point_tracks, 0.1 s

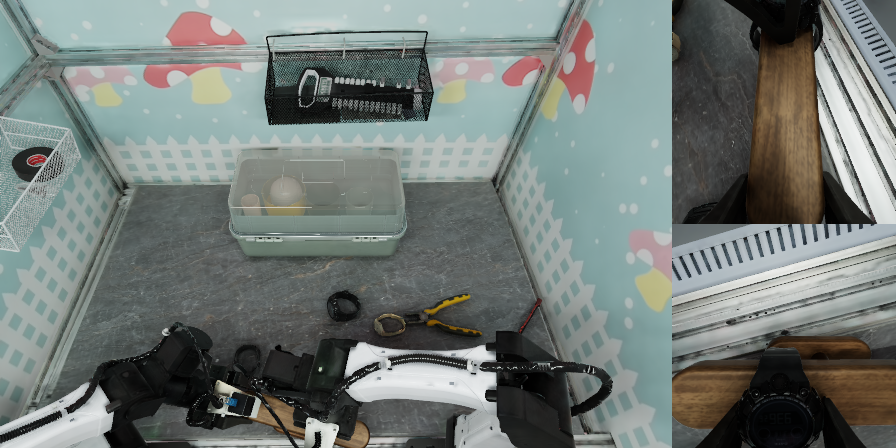R -20 358 722, -6 67 74, -97 -21 11, 53. L -165 343 760, 71 45 54, -23 88 -43, 50. Camera 886, 0 -62 -78
0: (328.3, 399.1, 0.633)
1: (344.7, 427.7, 0.718)
2: (305.7, 417.2, 0.726)
10: (192.0, 390.5, 0.695)
11: (243.1, 424.6, 0.745)
12: (254.9, 385.2, 0.775)

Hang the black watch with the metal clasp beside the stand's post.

0: (328.3, 399.1, 0.633)
1: (343.7, 427.4, 0.718)
2: (306.6, 417.4, 0.725)
10: (192.2, 390.4, 0.695)
11: (243.6, 423.5, 0.746)
12: (254.8, 385.9, 0.774)
